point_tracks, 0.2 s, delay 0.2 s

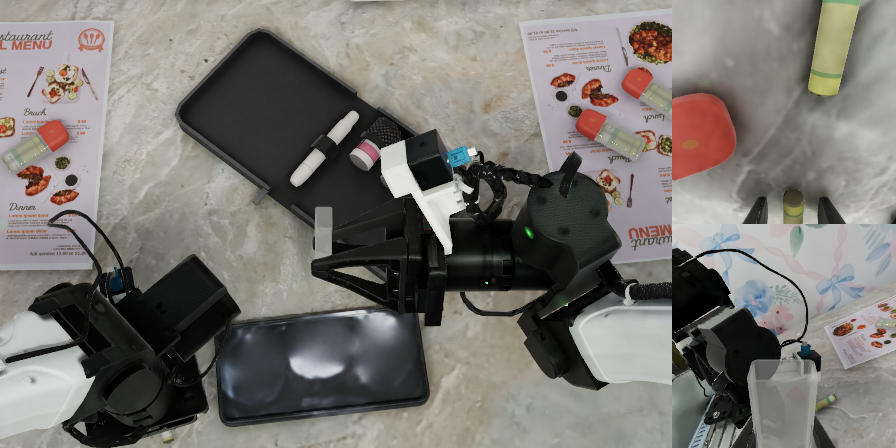R -5 25 710, -100 0 1, 0 -68 74, 25. L -167 175 827, -1 37 93, 96 -27 11, 28. Camera 850, 0 -36 -93
0: (477.7, 254.9, 0.710)
1: (329.5, 275.4, 0.694)
2: (329.9, 236.1, 0.727)
10: (133.0, 383.3, 0.716)
11: (184.3, 401.6, 0.830)
12: (134.8, 416.6, 0.825)

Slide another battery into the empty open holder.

0: (477.6, 255.0, 0.710)
1: (329.6, 264.1, 0.703)
2: (329.8, 246.8, 0.718)
10: (132.8, 383.5, 0.716)
11: (169.7, 406.2, 0.829)
12: (149.0, 412.4, 0.827)
